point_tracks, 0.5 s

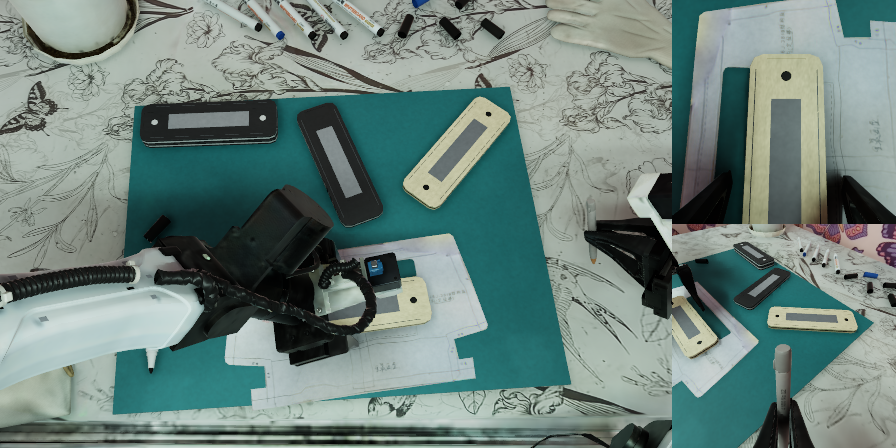R 276 11 653, -71 -30 63, 59 -75 31, 8. L 7 97 710, 56 24 79, 15 91 -38, 77. Camera 712, 0 -39 -92
0: (727.5, 275.3, 0.577)
1: (594.1, 244.7, 0.648)
2: (606.2, 224.8, 0.657)
10: (275.3, 292.4, 0.615)
11: (349.0, 351.2, 0.691)
12: (336.2, 268.6, 0.728)

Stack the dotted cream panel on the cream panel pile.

0: (727.6, 275.4, 0.577)
1: (595.8, 241.9, 0.649)
2: (604.6, 227.5, 0.656)
10: (275.3, 292.3, 0.615)
11: (346.9, 337.8, 0.697)
12: (338.0, 280.7, 0.723)
